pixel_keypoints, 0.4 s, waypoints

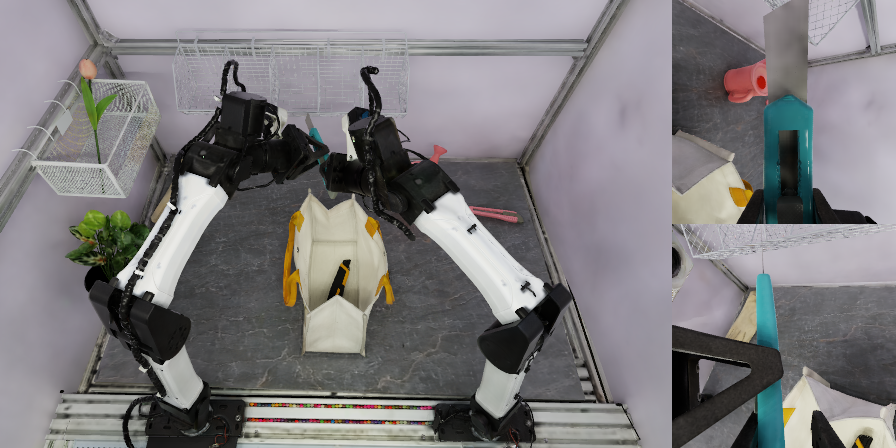R -10 -105 751, -52 -22 82, 84 2 54, 30. L -33 -136 756, 73 -14 67, 54 -47 -69, 27. Camera 921, 0 -55 -83

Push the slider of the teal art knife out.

R531431502487416506507419500 L431400499486394512480402487
